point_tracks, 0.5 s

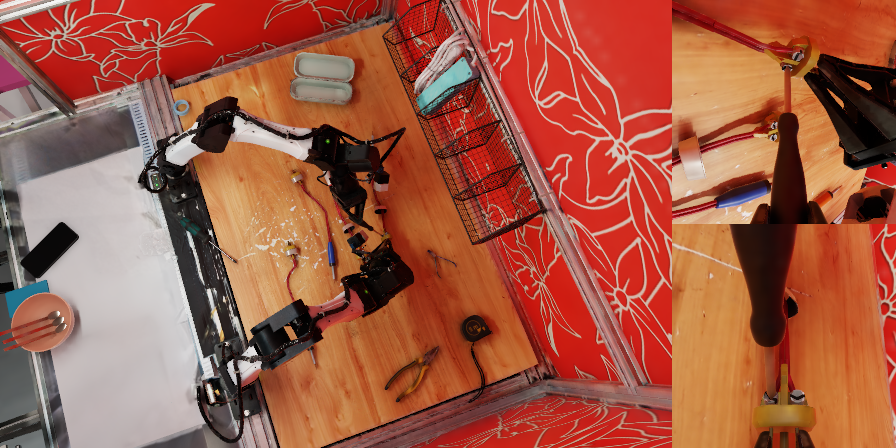R 133 56 1376, 20 -64 74, 68 -46 -57, 14. L 53 -18 1339, 29 79 53, 37 42 -83, 18. Camera 1400, 1 -26 -97
0: (379.9, 277.2, 1.287)
1: (381.3, 247.6, 1.385)
2: (390.5, 242.1, 1.366)
10: (343.5, 178.2, 1.275)
11: (359.5, 220.2, 1.323)
12: (353.5, 214.1, 1.355)

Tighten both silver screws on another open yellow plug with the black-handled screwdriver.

0: (379.7, 276.7, 1.287)
1: (381.0, 246.3, 1.384)
2: (388.5, 241.9, 1.369)
10: (344.3, 188.0, 1.247)
11: (355.2, 220.6, 1.334)
12: (355.2, 212.8, 1.349)
